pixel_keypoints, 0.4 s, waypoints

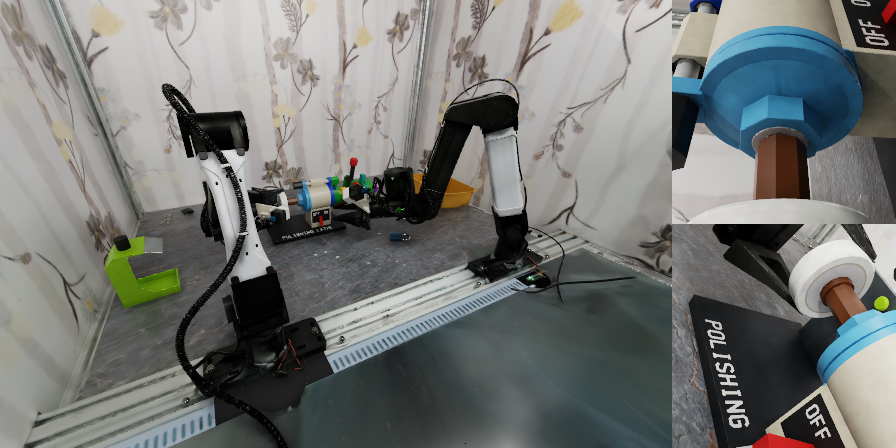R 5 -33 774, -97 10 24, 1 -92 40, 33. L -168 -61 797, 67 -28 69, 3 93 36, 63. Camera 430, 0 -88 -48

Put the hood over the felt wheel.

R544476500502498498502469502 L406485498444492502441445496
